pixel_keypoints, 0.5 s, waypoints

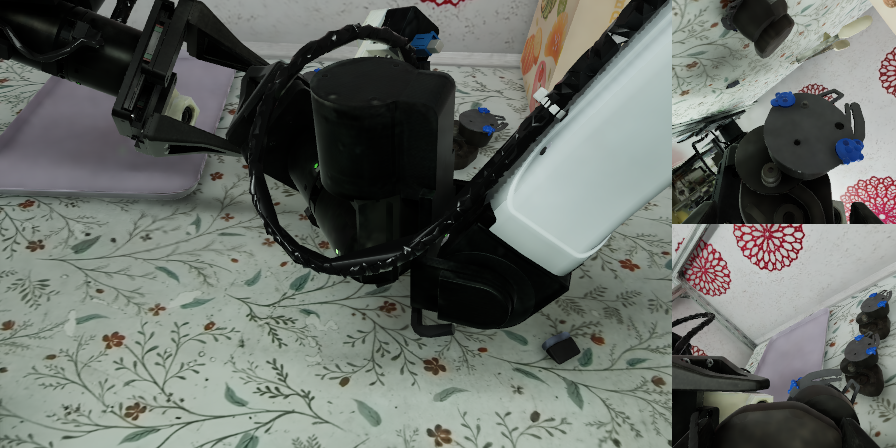R -40 -98 478, -37 -58 72, 68 35 64, 66. L -79 -99 487, 93 32 20, 28 -94 18, 70. Camera 413, 3 -76 -65

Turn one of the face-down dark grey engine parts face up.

R507440504431306533472346478 L286252510442266510410402510
